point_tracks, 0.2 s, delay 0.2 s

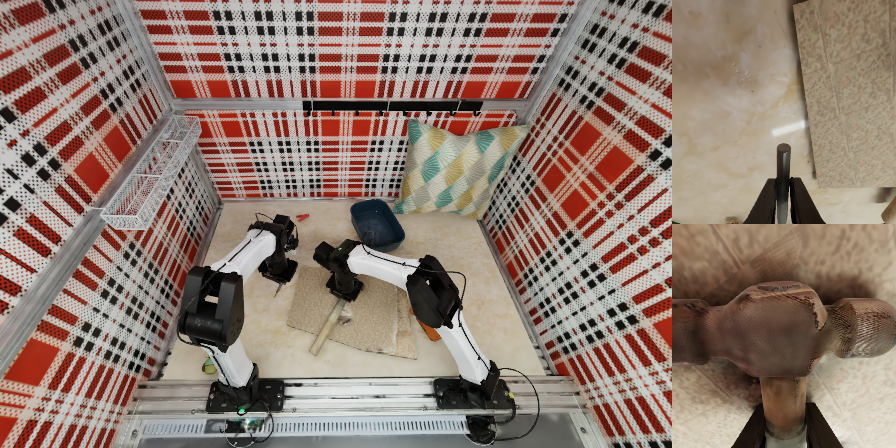R 28 245 912, 1 67 74, 87 36 -34, 22. L -171 181 874, -1 64 77, 94 27 -21, 8. Camera 884, 1 -64 -76
0: (344.9, 278.8, 0.823)
1: (338.8, 294.9, 0.919)
2: (350.0, 300.7, 0.905)
10: (276.4, 260.3, 0.783)
11: (286.2, 282.1, 0.872)
12: (278.4, 279.4, 0.877)

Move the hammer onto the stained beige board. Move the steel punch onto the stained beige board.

0: (344.9, 278.3, 0.823)
1: (341.7, 295.6, 0.916)
2: (347.0, 298.3, 0.910)
10: (276.5, 260.4, 0.784)
11: (285.1, 281.9, 0.873)
12: (279.5, 280.0, 0.877)
